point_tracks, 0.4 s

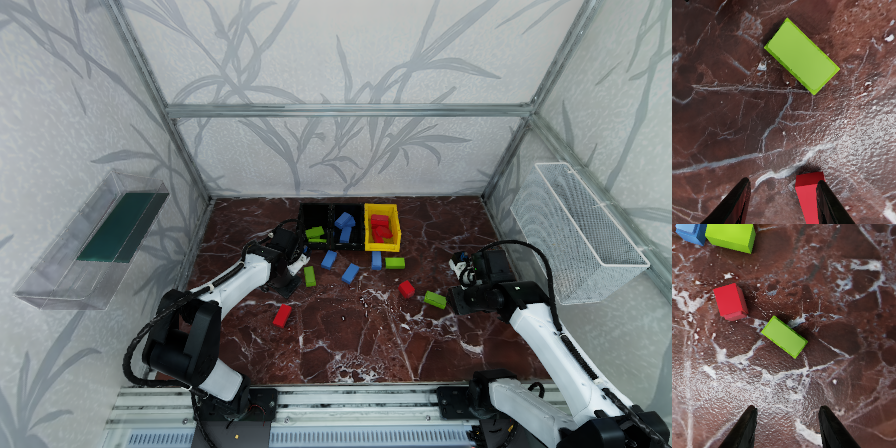R 330 201 800, -9 26 96, 98 -17 14, 41. L -149 184 884, 3 43 90, 79 54 -29, 46. Camera 884, 0 -64 -77
0: (482.7, 297.3, 0.685)
1: (447.2, 300.5, 0.796)
2: (467.8, 295.9, 0.805)
10: (278.0, 274.2, 0.776)
11: (294.6, 292.0, 0.875)
12: (278.4, 278.8, 0.894)

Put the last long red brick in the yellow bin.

0: (482.7, 297.3, 0.685)
1: (447.3, 300.4, 0.796)
2: (467.6, 295.8, 0.805)
10: (267.0, 301.6, 0.743)
11: (289.9, 312.8, 0.845)
12: (269.0, 305.4, 0.859)
